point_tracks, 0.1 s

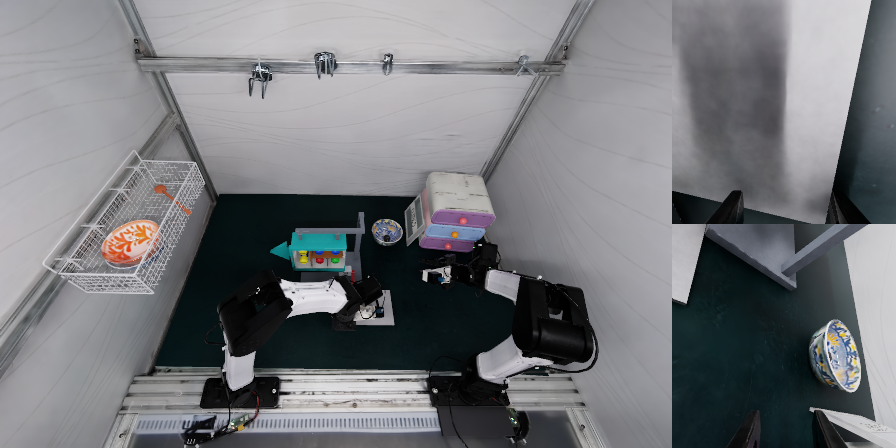R 290 141 893, -74 -8 66, 2 -99 -10, 34. L 22 293 860, -3 46 89, 0 89 -46, 49. Camera 865, 1 -64 -76
0: (462.5, 274.1, 0.814)
1: (423.7, 274.8, 0.896)
2: (424.5, 258.9, 0.890)
10: (345.2, 309.4, 0.754)
11: (343.1, 327.9, 0.844)
12: (342.7, 305.3, 0.876)

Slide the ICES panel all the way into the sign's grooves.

0: (462.5, 274.1, 0.814)
1: (423.7, 274.7, 0.896)
2: (424.5, 258.7, 0.890)
10: (343.8, 308.9, 0.754)
11: (342.3, 327.6, 0.844)
12: (341.7, 304.7, 0.876)
